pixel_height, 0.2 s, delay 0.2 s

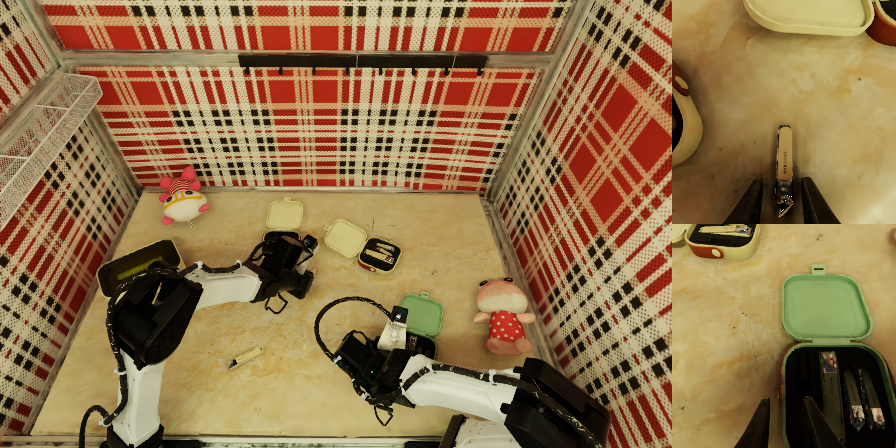R 132 825 340, 25 67 70, 94 -1 -33, 23. L -76 864 540, 35 78 52, 83 0 -55, 26. Camera 883, 1 76 64, 100 -1 0

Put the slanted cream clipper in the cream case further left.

R392344058500500500499 L305277020500500500474
